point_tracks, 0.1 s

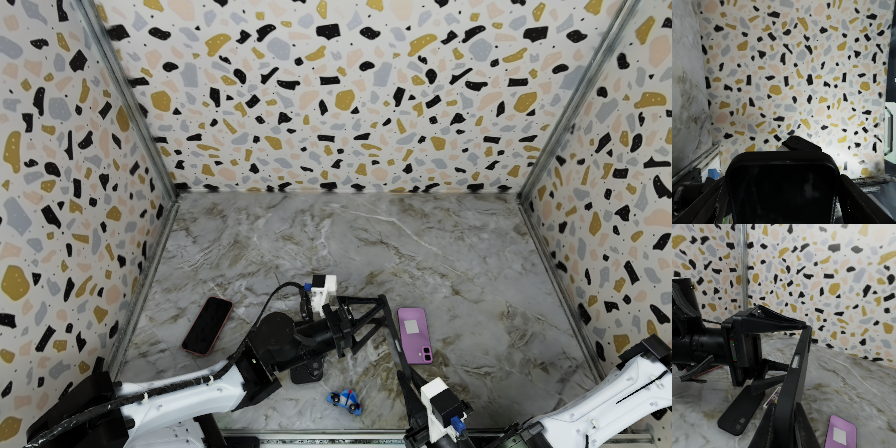R 112 240 587, -45 -68 57, 89 -40 23, 13. L 72 163 673, 93 -33 17, -7 -62 -78, 74. Camera 889, 1 -65 -76
0: (455.8, 456.2, 0.518)
1: (398.3, 381.9, 0.583)
2: (415.9, 371.7, 0.591)
10: (313.2, 340.2, 0.653)
11: (376.0, 302.8, 0.636)
12: (375.5, 325.2, 0.710)

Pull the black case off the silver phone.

0: (456.1, 456.9, 0.517)
1: (400.9, 381.2, 0.583)
2: (411.5, 374.8, 0.588)
10: (309.7, 342.6, 0.648)
11: (372.0, 305.5, 0.639)
12: (371.9, 324.1, 0.702)
